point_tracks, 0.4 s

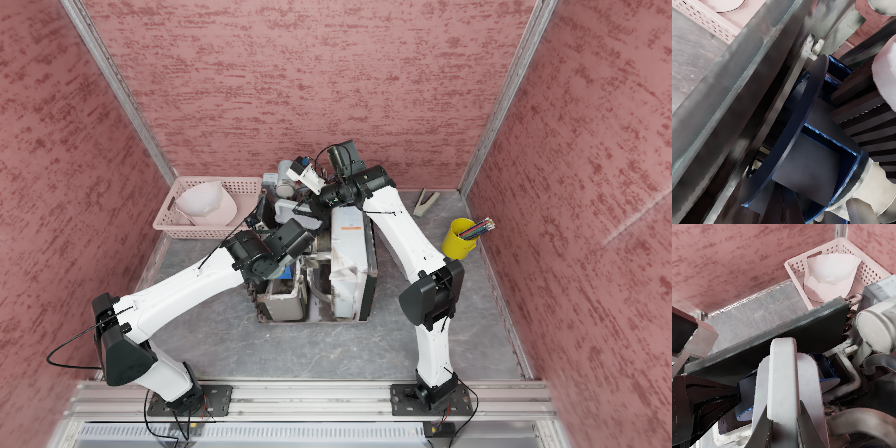R -96 -39 758, -81 25 52, 31 -58 75, 15. L -149 75 778, -10 -3 99, 85 -53 7, 0. Camera 885, 0 -62 -79
0: (336.9, 194.2, 0.695)
1: (295.4, 212.5, 0.745)
2: (300.9, 204.9, 0.771)
10: (274.1, 260.0, 0.659)
11: (282.0, 250.9, 0.779)
12: (275.4, 255.0, 0.778)

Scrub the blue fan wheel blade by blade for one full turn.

0: (323.6, 193.0, 0.706)
1: (284.5, 209.5, 0.760)
2: (287.8, 205.3, 0.775)
10: (276.5, 259.6, 0.668)
11: (283.8, 250.9, 0.788)
12: (277.3, 255.0, 0.787)
